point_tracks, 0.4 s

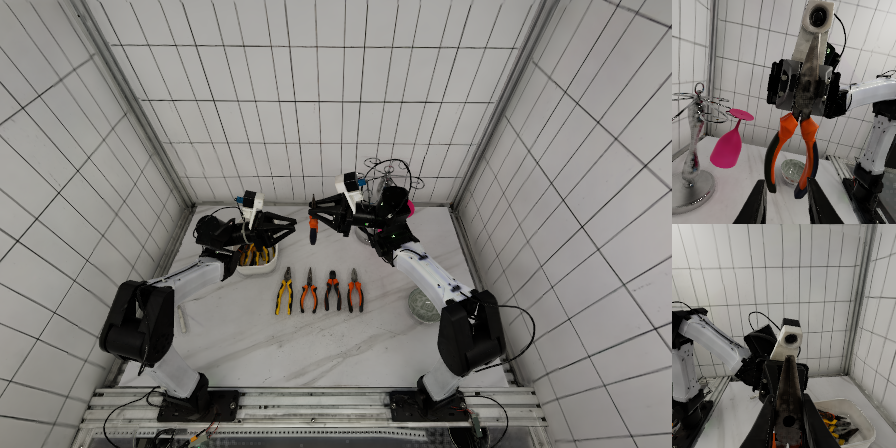R -51 -37 677, -99 -13 -5, 6 -73 68, 19. L -118 5 730, 99 -15 -6, 4 61 -79, 27. Camera 899, 0 -65 -76
0: (364.3, 215.4, 0.683)
1: (313.9, 214.5, 0.664)
2: (315.8, 203.2, 0.690)
10: (245.5, 233.0, 0.738)
11: (289.6, 231.9, 0.711)
12: (291.2, 220.6, 0.749)

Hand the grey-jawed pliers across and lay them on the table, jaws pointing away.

0: (356.8, 233.6, 0.667)
1: (307.0, 229.8, 0.683)
2: (309.5, 224.4, 0.698)
10: (234.6, 237.5, 0.732)
11: (281.8, 234.8, 0.731)
12: (280.8, 225.6, 0.772)
